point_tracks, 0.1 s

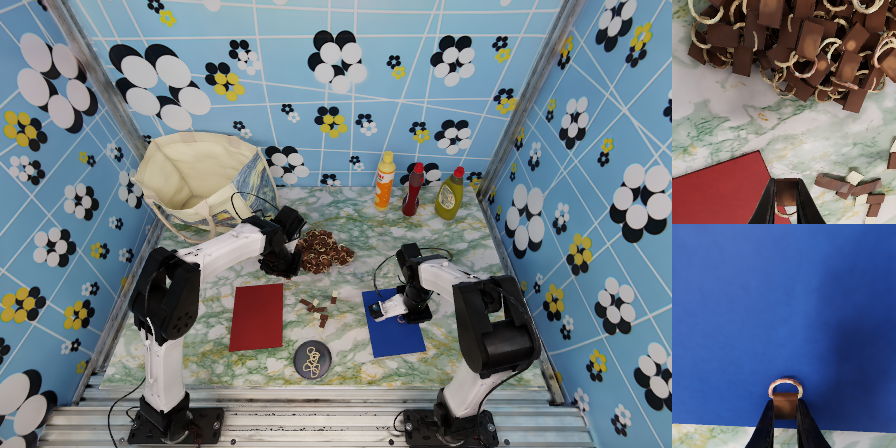R 200 254 913, 1 64 77, -18 -76 63, 15. L -134 139 943, 11 50 86, 97 13 -19, 15. Camera 886, -1 -63 -77
0: (416.3, 295.7, 0.820)
1: (410.6, 322.2, 0.902)
2: (406.7, 310.4, 0.924)
10: (277.8, 255.4, 0.840)
11: (294.5, 274.0, 0.939)
12: (283.0, 272.2, 0.946)

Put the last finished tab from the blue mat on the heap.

0: (416.3, 295.6, 0.820)
1: (410.3, 321.3, 0.903)
2: (406.9, 311.3, 0.922)
10: (294.3, 240.0, 0.870)
11: (310.4, 255.8, 0.974)
12: (301.8, 252.0, 0.984)
